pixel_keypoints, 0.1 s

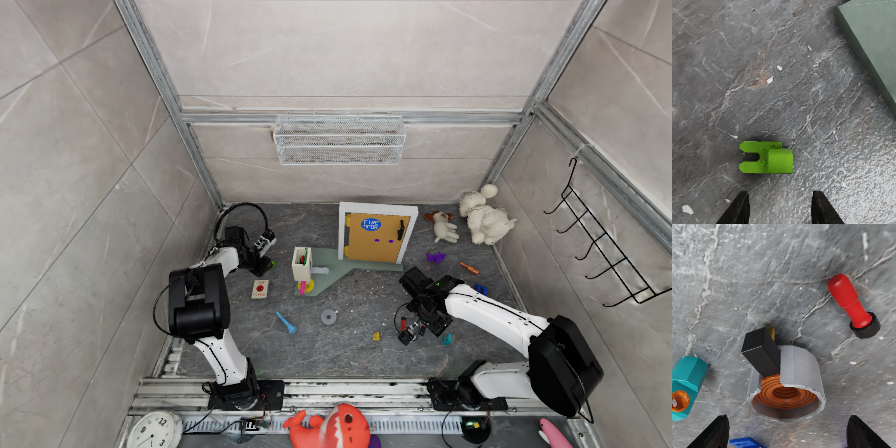R 284 292 845, 20 49 85, -65 -58 49, 72. L -256 144 985, 28 23 93, 83 43 -36, 36. Camera 901, 0 -64 -77

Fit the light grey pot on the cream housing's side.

R593628509603658507576622510 L411554500437565498424552502
